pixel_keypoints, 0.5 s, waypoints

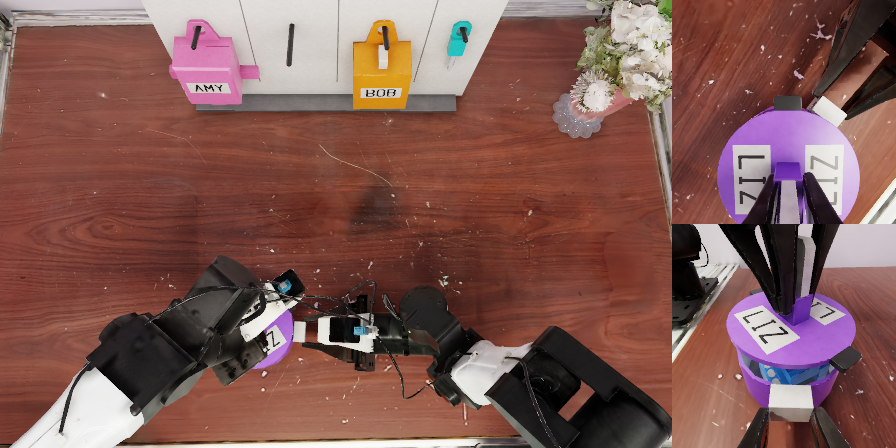R -36 156 789, -97 3 25, 3 -97 25, 28. L -113 138 738, 27 6 96, 57 80 -21, 18. Camera 859, 1 -24 -97

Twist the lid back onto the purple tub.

R558664500475672504476650496 L372676522422665520414647515
